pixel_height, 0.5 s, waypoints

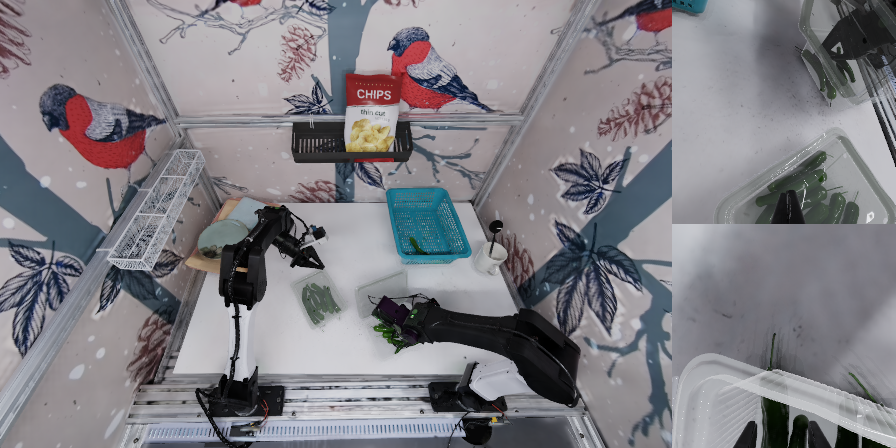R 209 869 315, 13 89 43, 55 30 -78, 26. L -53 774 463, 80 52 -31, -9 -41 -91, 0. Camera 898, 0 77 64, 100 0 0

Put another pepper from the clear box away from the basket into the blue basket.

R400321021500500501501 L320266124500500500500
